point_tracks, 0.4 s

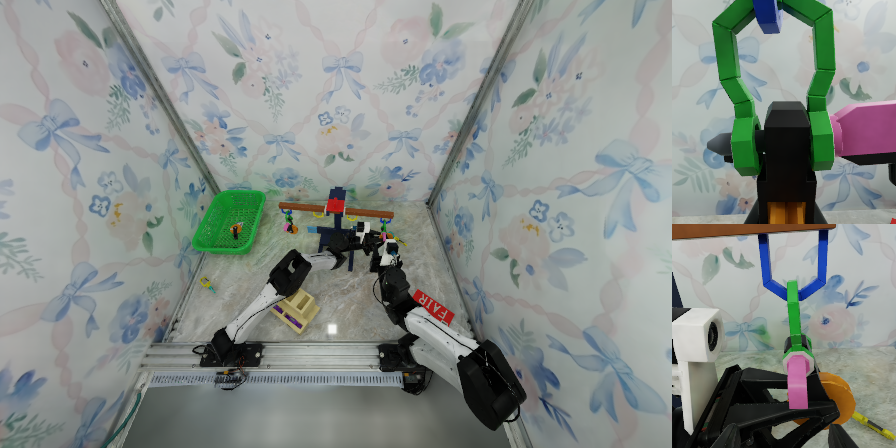R 169 83 800, 0 -76 65, 100 3 4, 47. L 195 54 862, 93 -19 -31, -4 78 -62, 21. Camera 898, 0 -63 -78
0: (387.4, 276.9, 0.721)
1: (373.1, 246.6, 0.799)
2: (391.4, 247.0, 0.801)
10: (356.4, 243.0, 0.900)
11: (386.2, 242.2, 0.849)
12: (385.2, 233.6, 0.875)

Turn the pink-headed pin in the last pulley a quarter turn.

0: (387.1, 268.1, 0.732)
1: (376.1, 238.5, 0.809)
2: (391.0, 238.9, 0.807)
10: (356.4, 243.0, 0.900)
11: (386.1, 241.1, 0.852)
12: (385.3, 234.7, 0.871)
